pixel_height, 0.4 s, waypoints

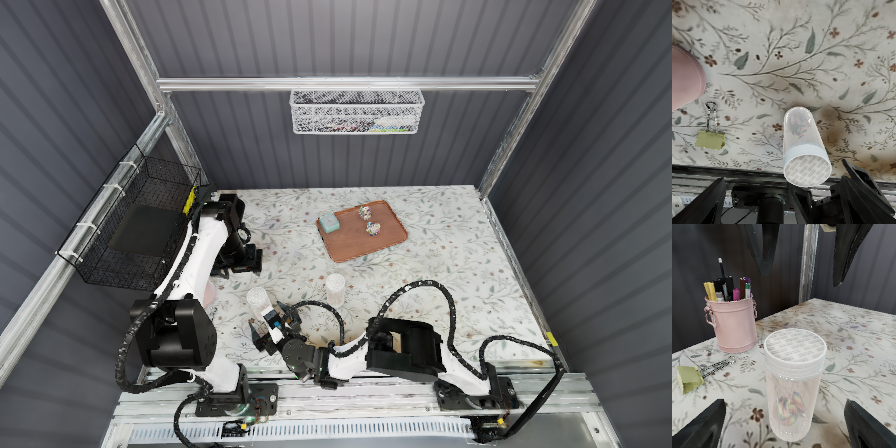R -195 779 307, -66 7 75, 75 -1 66, 84. L -255 698 390, -1 100 -1, 99 1 12, 78. Camera 876, 0 78 63, 100 0 0

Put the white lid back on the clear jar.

R267315093500500499501 L243274178500500500501
